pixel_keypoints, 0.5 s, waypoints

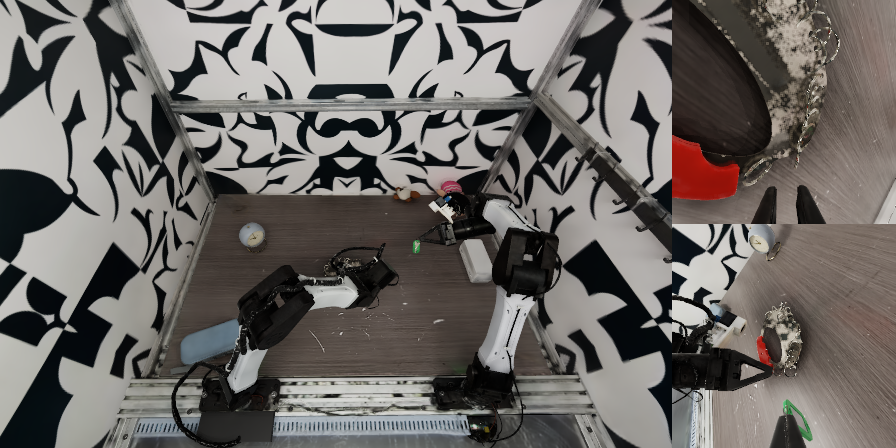R 279 44 899, -91 24 35, 34 -8 94, 1. L 118 193 927, 25 6 97, 52 -85 -8, 11. Camera 885, 1 -62 -78

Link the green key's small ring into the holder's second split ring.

R627513504587527502588527492 L532595499539582499535590498
